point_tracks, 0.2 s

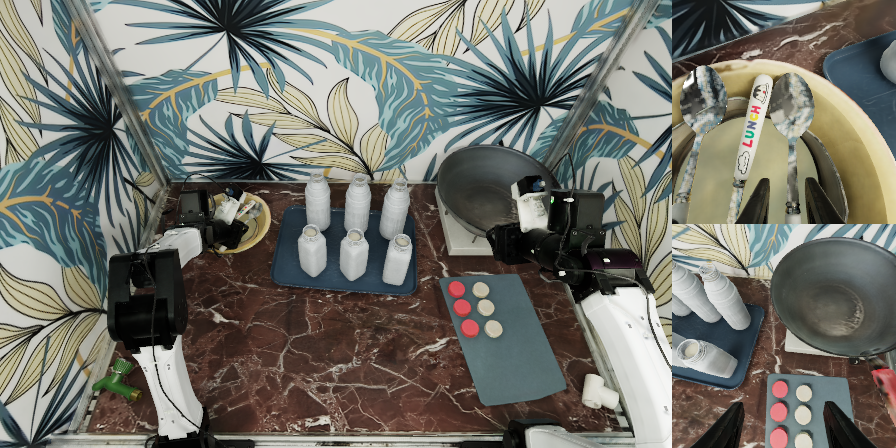R 326 19 743, -11 -17 98, 99 -11 9, 58. L -254 7 1024, 31 -9 94, 89 36 -26, 27. Camera 884, 1 -61 -79
0: (546.4, 248.5, 0.626)
1: (486.8, 236.1, 0.739)
2: (525.3, 231.7, 0.747)
10: (211.9, 231.8, 0.911)
11: (247.4, 229.9, 1.018)
12: (232.6, 223.4, 1.030)

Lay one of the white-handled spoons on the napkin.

0: (546.3, 248.5, 0.626)
1: (486.6, 236.1, 0.739)
2: (525.3, 231.7, 0.747)
10: (212.2, 232.2, 0.911)
11: (247.0, 230.2, 1.019)
12: (233.5, 224.3, 1.030)
